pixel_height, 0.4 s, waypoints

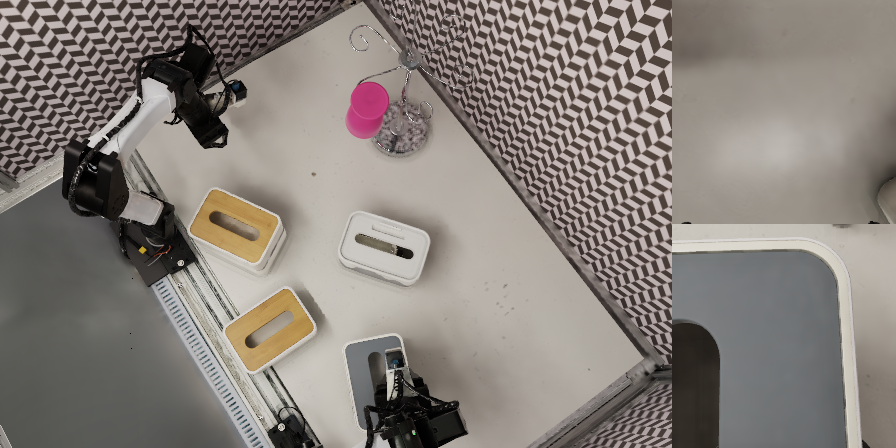R 120 1245 26, -1 80 61, 98 -12 17, 46. L -274 1258 556, 21 98 -3, 55 -15 -82, 68. Camera 1380, 0 96 26, 100 0 0

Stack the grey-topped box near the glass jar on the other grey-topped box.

R398377130500500503455 L215133123500500500501
